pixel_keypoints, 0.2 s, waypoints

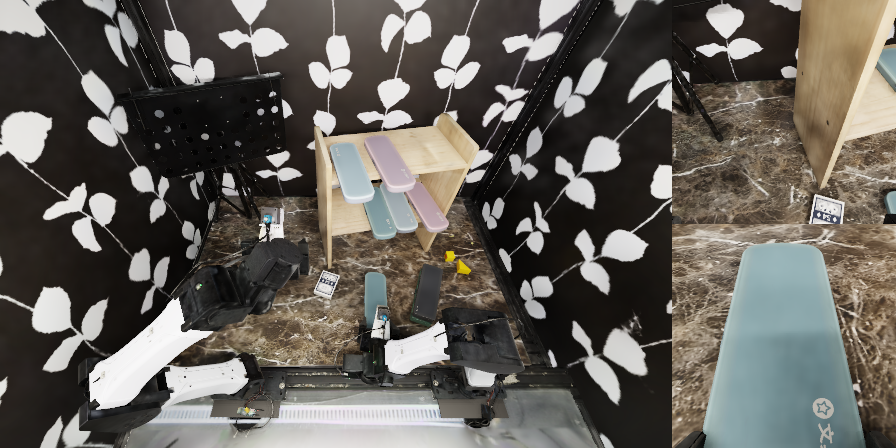R 127 308 854, 7 -37 93, 99 11 -3, 74. L -119 44 607, 5 -41 91, 100 5 -3, 88. Camera 887, 1 -64 -77

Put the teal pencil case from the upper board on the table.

R542692509532642504549645504 L432576500472531500421527500
